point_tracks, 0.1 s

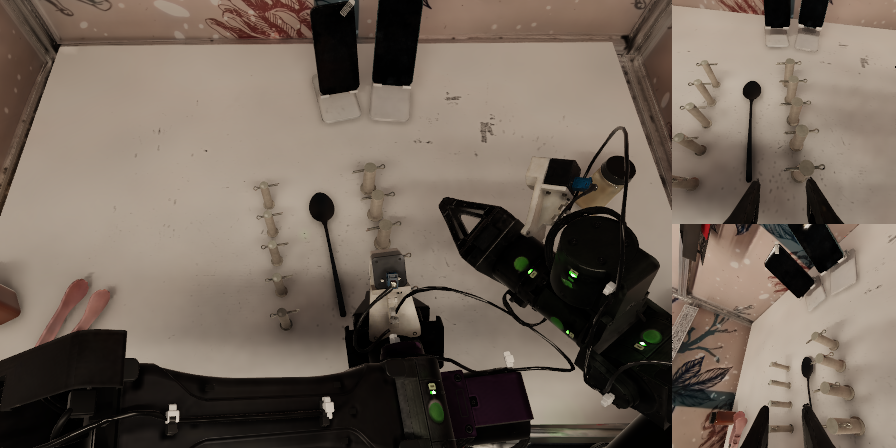R 141 -16 575, -54 -56 63, 59 27 76, 24. L 58 90 581, -5 -51 86, 99 -11 -2, 32. Camera 700, -1 -44 -90
0: (535.2, 273.9, 0.500)
1: (446.7, 205.2, 0.559)
2: (461.9, 216.2, 0.592)
10: (400.5, 376.0, 0.478)
11: (406.2, 296.1, 0.581)
12: (362.9, 301.0, 0.582)

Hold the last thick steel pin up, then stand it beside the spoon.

0: (535.2, 273.9, 0.500)
1: (446.7, 205.2, 0.559)
2: (461.9, 216.3, 0.592)
10: (326.7, 319.7, 0.486)
11: (337.1, 261.1, 0.598)
12: (294.0, 265.1, 0.592)
